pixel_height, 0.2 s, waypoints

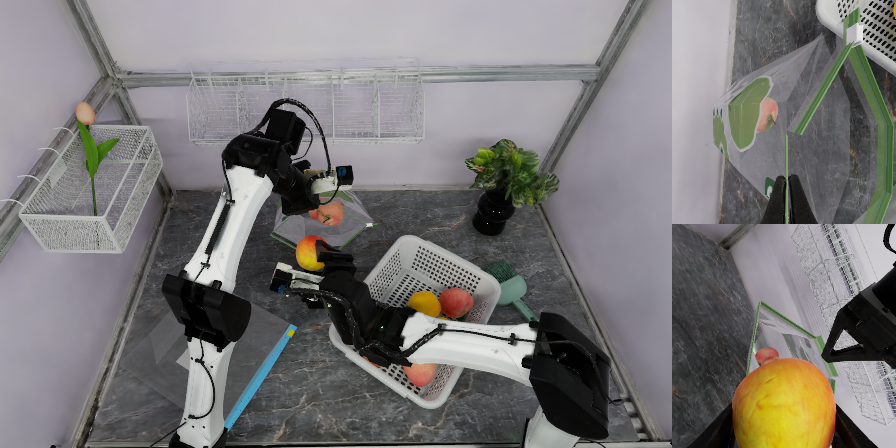R -43 634 442, -40 21 89, 37 -85 36, 65. L -48 605 571, 37 85 38, 12 36 -93, 1. Camera 872, 0 77 64, 100 0 0

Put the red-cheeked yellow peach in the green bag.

R317253253502502504484 L314201266500500500499
